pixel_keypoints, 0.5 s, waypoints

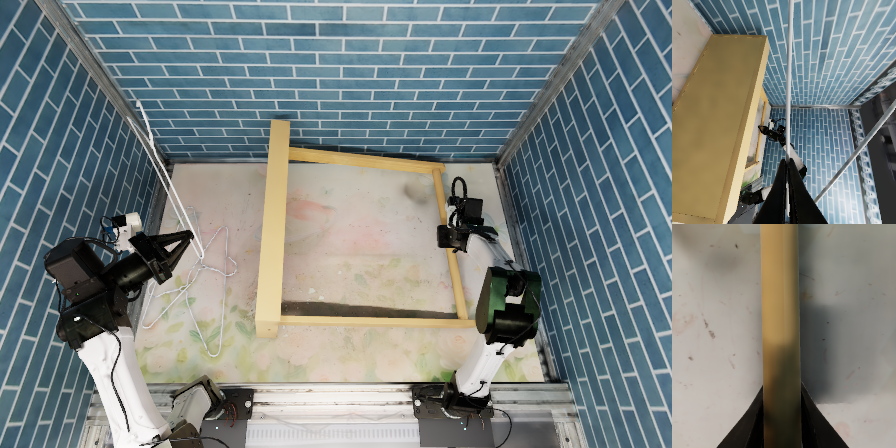R 344 38 1126, -1 3 100, 100 -2 1, 27. L -299 26 719, 66 -55 51, 20 -53 -83, 3. Camera 1038, 1 -44 -90

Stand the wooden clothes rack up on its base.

R636517423625518432632517428 L294575500350516503352523497
